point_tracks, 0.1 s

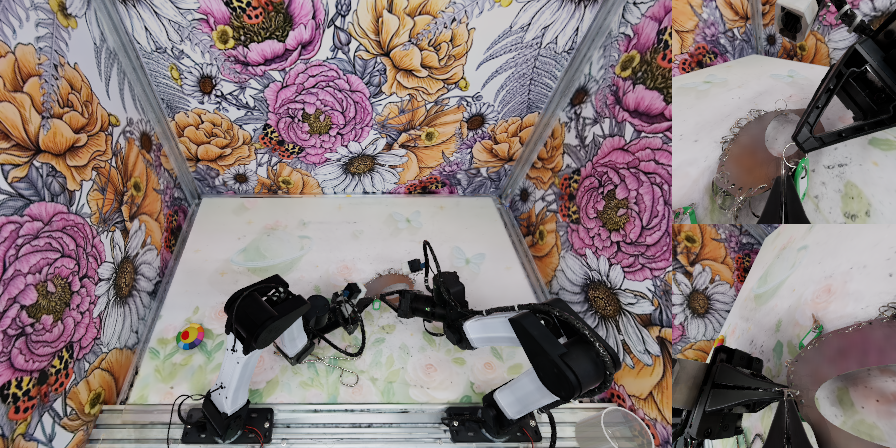R 132 199 887, -83 -7 56, 54 15 83, 1. L 88 213 902, 85 -27 45, 51 65 -57, 2. Camera 886, 0 -65 -76
0: (428.6, 307.4, 0.820)
1: (383.1, 297.9, 0.878)
2: (386.4, 297.6, 0.895)
10: (330.6, 319.3, 0.847)
11: (370.4, 304.8, 0.895)
12: (365.8, 298.4, 0.908)

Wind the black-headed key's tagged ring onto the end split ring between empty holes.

0: (426.4, 307.7, 0.817)
1: (384.4, 298.3, 0.893)
2: (388.4, 299.3, 0.907)
10: (331.4, 319.5, 0.844)
11: (371.4, 304.7, 0.891)
12: (367.3, 298.9, 0.902)
